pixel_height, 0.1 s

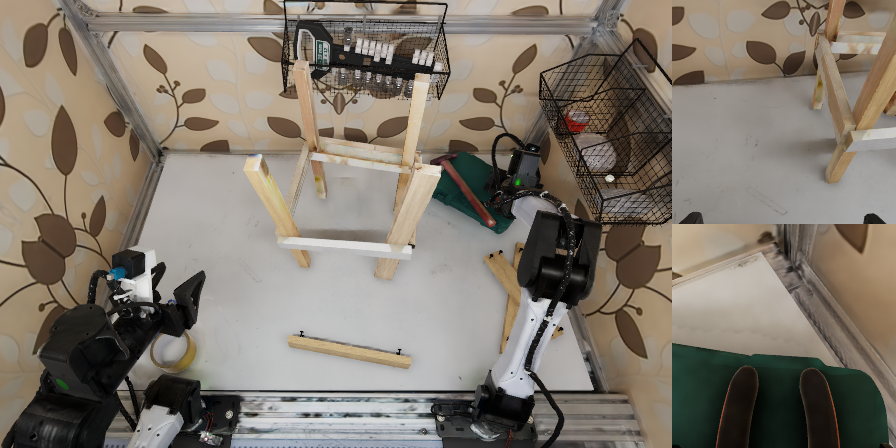R 478 799 660, 37 63 68, 88 0 -48, 83. L -257 559 271, 26 29 92, 97 -7 -25, 67. Camera 873, 0 83 55, 100 0 0

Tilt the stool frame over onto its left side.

R511179126508502501492 L179275314500500500501
